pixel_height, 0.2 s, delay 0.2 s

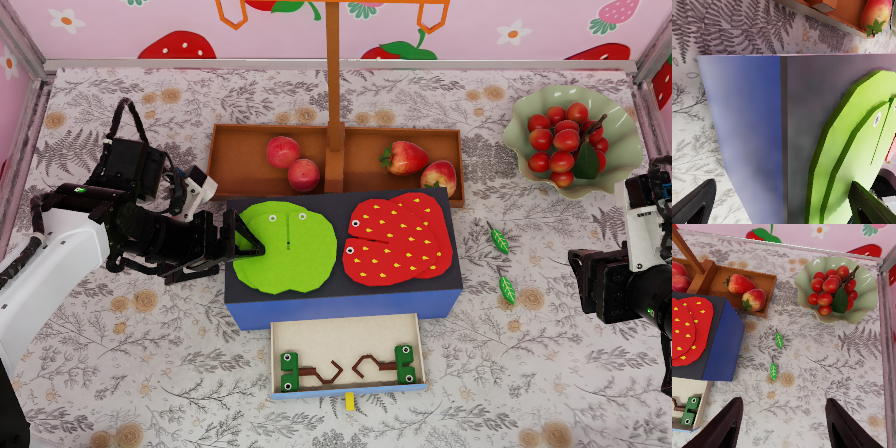R 298 601 245, -12 71 70, 98 0 17, 62. L -152 742 300, 64 76 7, 76 -64 4, 95. Camera 867, -1 90 43, 100 1 0

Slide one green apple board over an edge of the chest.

R604255266500500500499 L216267119497502501500
